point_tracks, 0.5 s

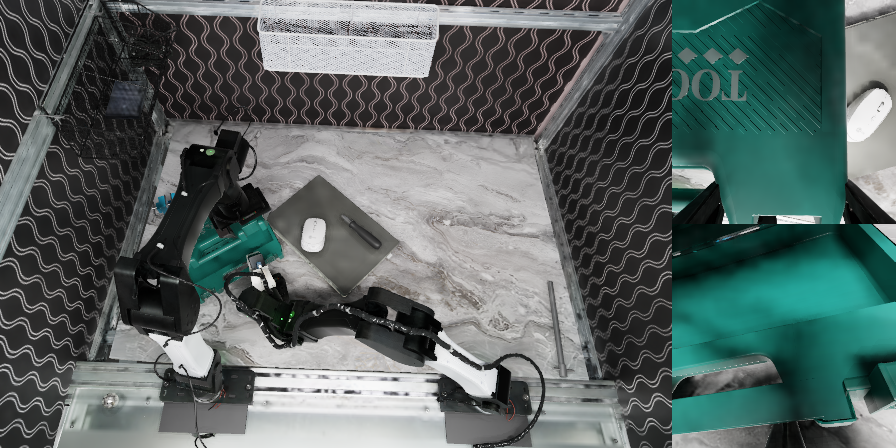R -198 130 1034, -42 -46 78, 90 -31 31, 0. L -196 0 925, 11 44 89, 85 -50 14, 74. Camera 989, 2 -47 -88
0: (271.0, 305.4, 0.940)
1: (252.7, 277.5, 1.031)
2: (260.4, 274.7, 1.037)
10: (229.8, 197.4, 0.818)
11: (266.6, 213.5, 0.931)
12: (229.4, 234.6, 0.918)

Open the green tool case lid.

0: (273.9, 310.3, 0.953)
1: (257.9, 284.0, 1.050)
2: (265.2, 280.7, 1.054)
10: (226.3, 200.9, 0.816)
11: (250.3, 224.8, 0.927)
12: (227.7, 234.4, 0.915)
